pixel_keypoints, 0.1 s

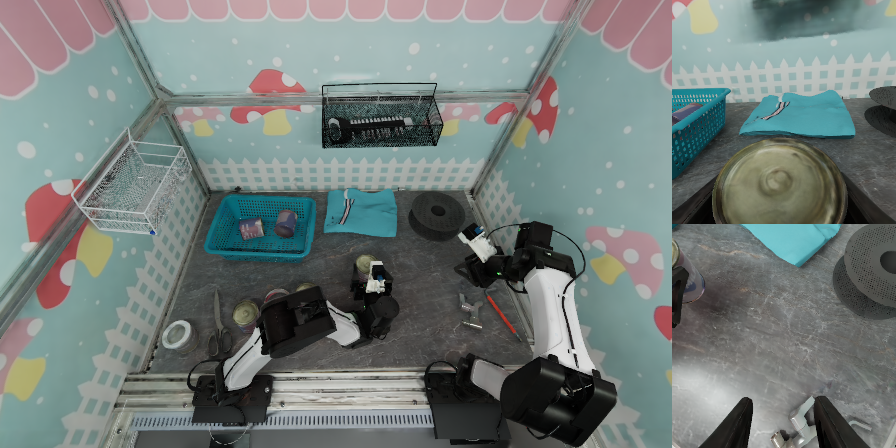R 350 112 771, -37 9 93, 81 -45 37, 41. L 96 134 856, -9 -76 65, 99 -1 12, 74. Camera 881, 1 -62 -79

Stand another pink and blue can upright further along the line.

R668565500619571498636552502 L536625518538568507521570516
